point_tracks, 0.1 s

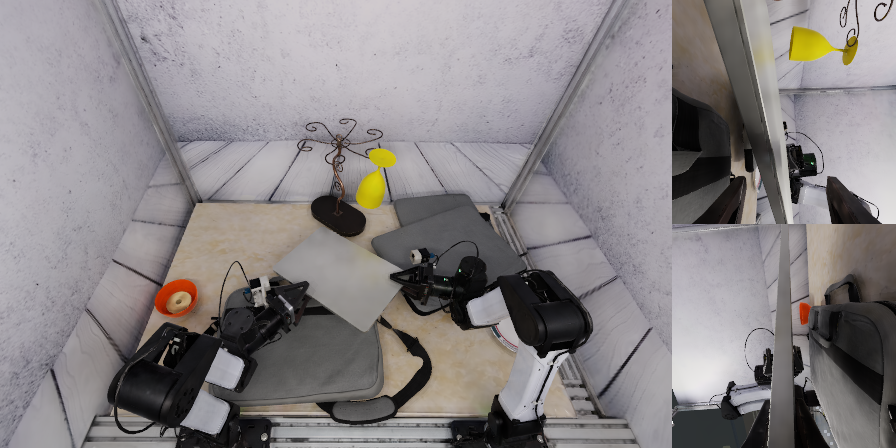R 153 144 852, -98 -12 13, 0 73 68, 13. L -79 170 813, 70 -53 49, 3 -66 -75, 54. Camera 876, 1 -66 -75
0: (442.3, 286.3, 0.836)
1: (395.7, 275.4, 0.840)
2: (394.1, 283.4, 0.863)
10: (265.3, 325.3, 0.754)
11: (303.5, 284.6, 0.785)
12: (304.9, 299.8, 0.841)

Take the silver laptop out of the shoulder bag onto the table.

0: (442.2, 280.9, 0.832)
1: (395.7, 267.8, 0.844)
2: (394.5, 272.3, 0.859)
10: (265.0, 325.7, 0.753)
11: (302.8, 284.5, 0.784)
12: (304.7, 300.4, 0.839)
